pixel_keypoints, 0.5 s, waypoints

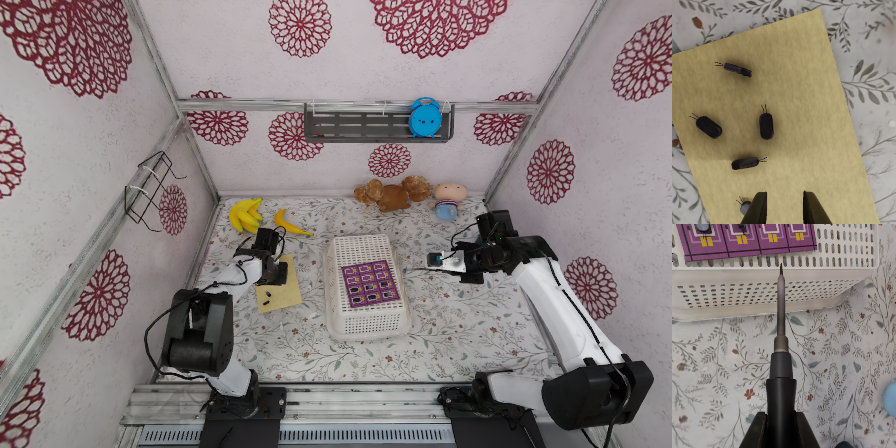R 302 119 785, -34 28 90, 3 -95 31, 15. L -195 172 930, 2 34 94, 100 3 -3, 22. Camera 886, 1 -64 -77

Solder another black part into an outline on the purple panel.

R645554500611570503609559497 L432567533447574533432574530
